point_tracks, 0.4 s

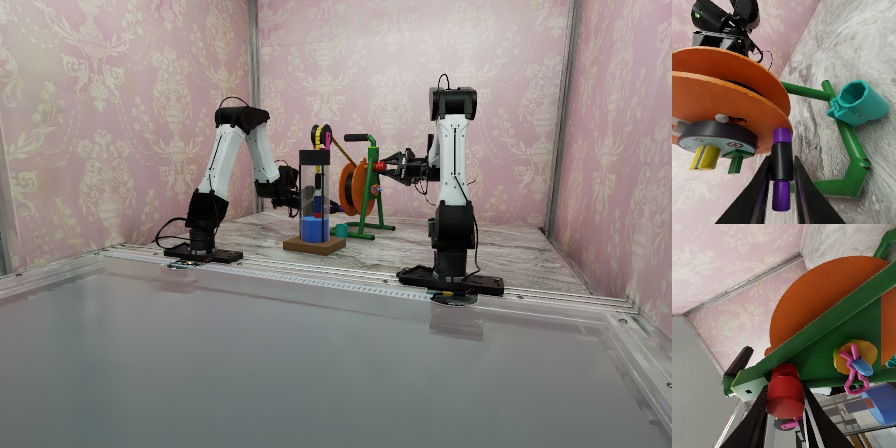R 146 -178 1220, -87 -9 49, -19 97 -17, 32. L -9 -53 1273, 98 20 -9, -22 93 -28, 23. Camera 273, 0 -98 -19
0: (420.4, 167.6, 1.162)
1: (384.4, 159.2, 1.224)
2: (381.5, 174.9, 1.216)
10: (297.7, 200.7, 1.284)
11: (331.9, 214.0, 1.267)
12: (334.8, 201.8, 1.279)

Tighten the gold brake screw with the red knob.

0: (420.4, 167.5, 1.161)
1: (384.8, 156.9, 1.225)
2: (381.2, 176.9, 1.215)
10: (297.6, 200.3, 1.285)
11: (332.0, 212.7, 1.268)
12: (334.5, 201.7, 1.279)
